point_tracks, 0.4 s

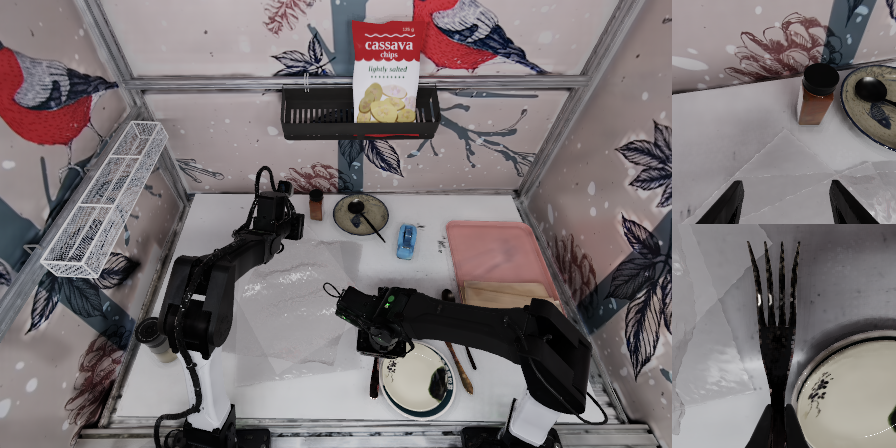R 96 284 824, 0 52 85, 99 12 -7, 10. L -129 -16 1005, 16 -24 96, 98 15 -13, 62. Camera 887, 0 -64 -77
0: (383.9, 334.0, 0.721)
1: (371.1, 346.5, 0.825)
2: (384.3, 348.4, 0.823)
10: (276.2, 229.2, 0.890)
11: (304.1, 220.5, 1.000)
12: (275.8, 216.3, 1.010)

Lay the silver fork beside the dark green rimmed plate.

0: (375.1, 341.9, 0.742)
1: (368.0, 352.8, 0.847)
2: (376.4, 354.1, 0.844)
10: (276.2, 229.1, 0.890)
11: (304.1, 220.5, 1.000)
12: (275.8, 216.2, 1.010)
